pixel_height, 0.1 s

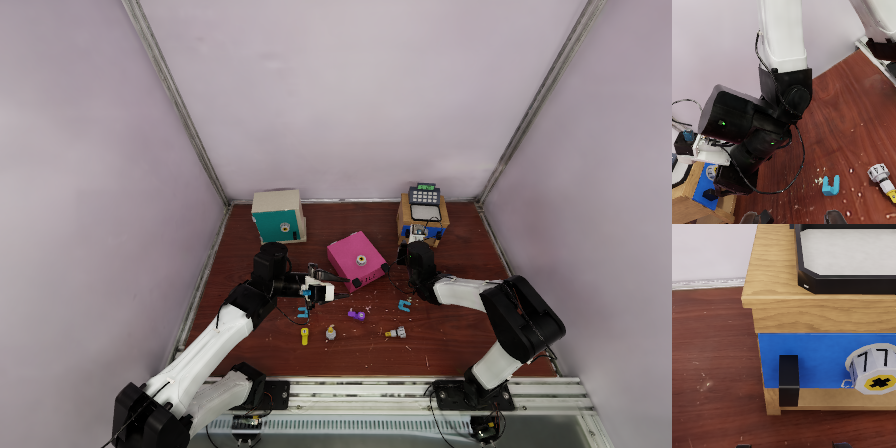R 245 756 546, 9 35 93, 100 1 -10, 34. L 9 594 300, 98 18 4, -7 57 -82, 30. Camera 873, -1 77 64, 100 2 0

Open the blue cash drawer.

R410242118501500500499 L344287279500500500501
